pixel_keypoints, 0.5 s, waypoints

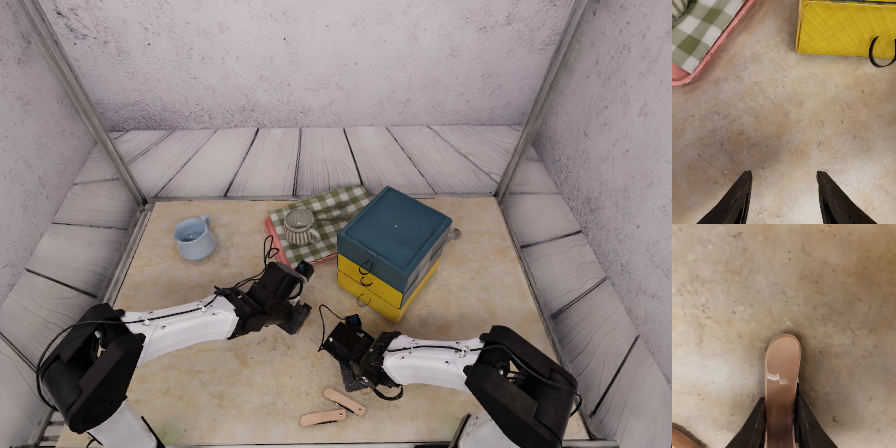R 58 334 870, -6 39 92, 97 -21 15, 24. L -91 201 908, 32 18 93, 82 43 -37, 46. Camera 890, -1 -66 -75

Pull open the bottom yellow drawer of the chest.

R566705362540724370558719372 L460653506502625489481605488
